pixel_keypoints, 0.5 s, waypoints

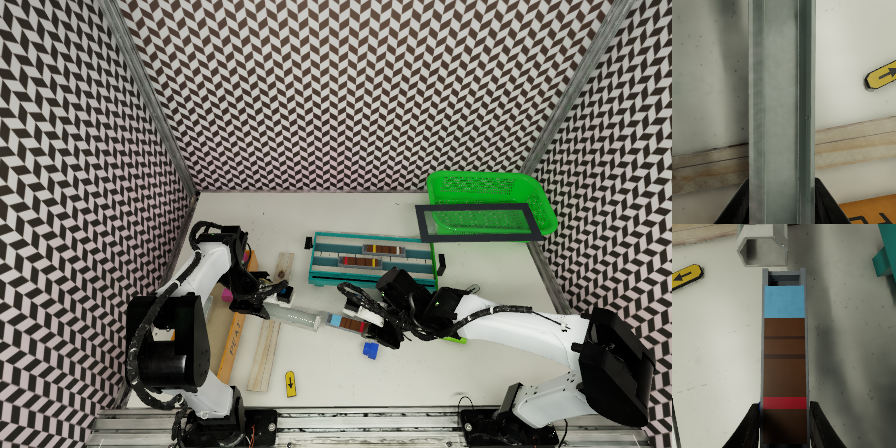R 75 246 804, -54 40 74, 27 -75 60, 30. L -167 208 837, 40 65 64, -26 75 -61, 36. Camera 883, 1 -63 -77

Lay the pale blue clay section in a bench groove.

R569535591537574581538556571 L405586500429639504436614496
